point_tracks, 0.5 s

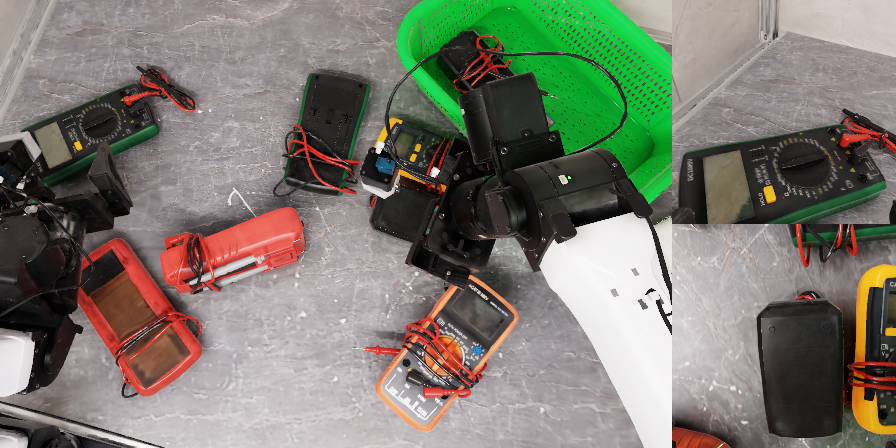R 109 -8 649, -27 6 96, 38 -91 16, 88. L -327 -75 710, -13 -84 53, 98 -18 -4, 88. Camera 750, 0 -29 -96
0: (491.3, 207.9, 0.533)
1: (417.2, 262.1, 0.640)
2: (451.3, 173.4, 0.657)
10: (55.1, 246.9, 0.647)
11: (110.0, 153.5, 0.708)
12: (23.9, 170.2, 0.712)

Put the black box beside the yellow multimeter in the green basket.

0: (482.0, 196.8, 0.551)
1: (413.5, 254.9, 0.657)
2: (437.6, 165.0, 0.674)
10: (55.1, 246.8, 0.647)
11: (110.0, 153.4, 0.708)
12: (23.8, 170.0, 0.712)
